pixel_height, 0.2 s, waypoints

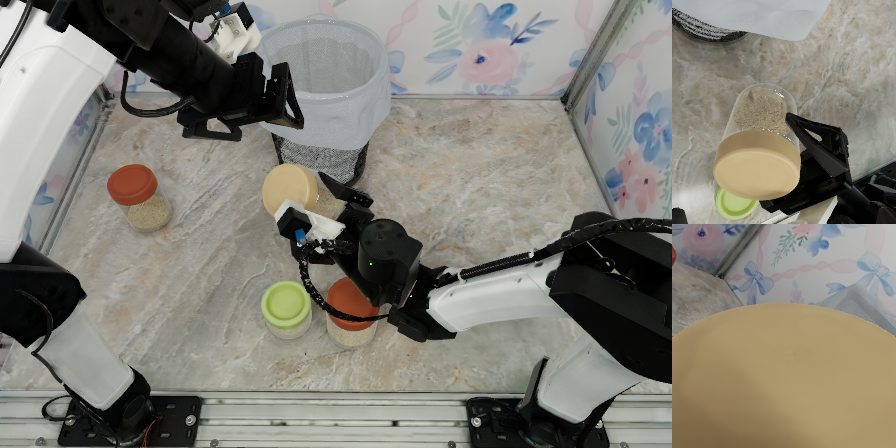R -39 522 402, -58 2 82, 59 -67 44, 83. L -88 374 404, 46 85 26, 89 -42 -20, 94. Camera 714, 0 83 56, 100 0 0

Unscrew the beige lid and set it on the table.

R307192212504500506483 L261131338496499502500
